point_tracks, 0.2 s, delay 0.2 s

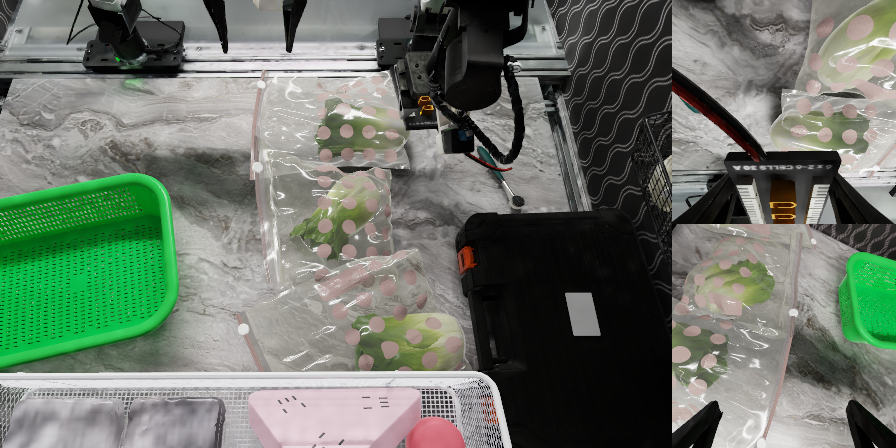R -117 -272 645, 0 92 39, -94 13 -33, 93. L 136 -172 648, -11 33 94, -99 8 -15, 70. Camera 716, 0 -38 -92
0: (251.9, -50.6, 0.599)
1: (294.2, 43.1, 0.664)
2: (219.0, 42.8, 0.627)
10: (456.4, 53.6, 0.536)
11: (397.8, 110.8, 0.641)
12: (454.6, 108.2, 0.655)

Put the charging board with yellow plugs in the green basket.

0: (251.8, -50.5, 0.599)
1: (294.2, 43.1, 0.664)
2: (219.0, 42.9, 0.627)
10: (416.8, 46.0, 0.524)
11: (374.0, 110.5, 0.626)
12: (405.3, 108.5, 0.637)
